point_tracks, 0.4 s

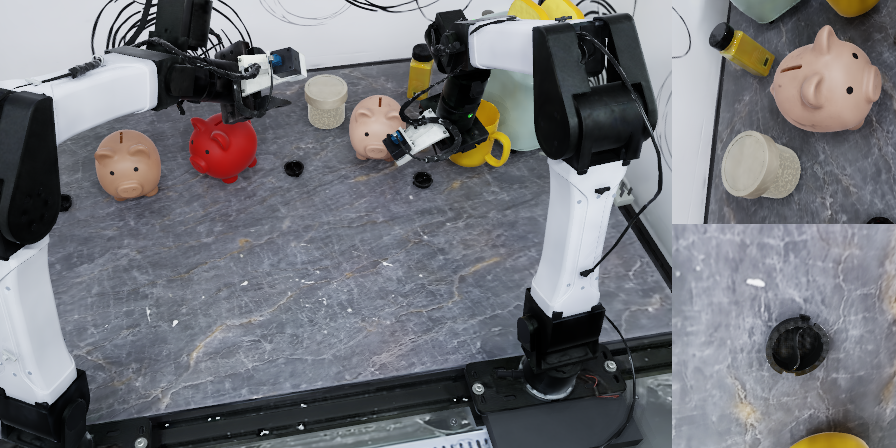R 175 -118 1011, -4 49 87, -45 -79 42, 9. L -82 -200 913, 69 -7 72, 13 99 -3, 41. Camera 780, 0 -65 -76
0: (458.8, 103.7, 0.906)
1: (447.9, 158.6, 1.005)
2: (438.5, 145.4, 1.017)
10: (212.1, 80.7, 0.827)
11: (283.0, 109.1, 0.912)
12: (277.6, 68.2, 0.914)

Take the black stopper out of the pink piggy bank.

0: (474.4, 98.7, 0.874)
1: (460.5, 154.4, 0.974)
2: (451.2, 141.1, 0.986)
10: (171.2, 73.0, 0.780)
11: (244.1, 99.7, 0.875)
12: (235.3, 56.9, 0.874)
